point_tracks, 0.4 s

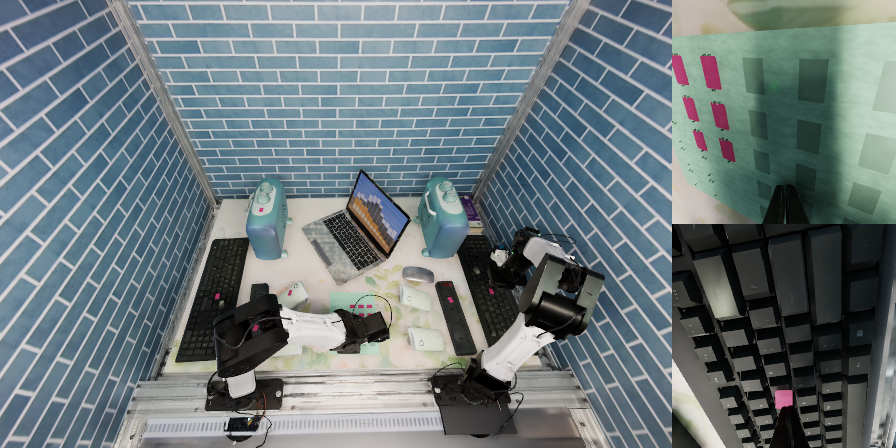R 528 210 911, 1 64 77, 99 12 -11, 0. L 37 331 857, 3 25 97, 1 97 -25, 0. Camera 884, 0 -64 -77
0: (513.2, 268.8, 0.819)
1: (492.3, 286.9, 0.912)
2: (498.7, 287.8, 0.910)
10: (348.5, 335.8, 0.741)
11: (347.9, 333.8, 0.855)
12: (347.8, 326.9, 0.860)

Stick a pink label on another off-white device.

0: (508.9, 267.1, 0.777)
1: (487.6, 286.3, 0.870)
2: (493.9, 286.2, 0.870)
10: (348.2, 336.6, 0.745)
11: (347.5, 335.8, 0.857)
12: (347.4, 328.9, 0.863)
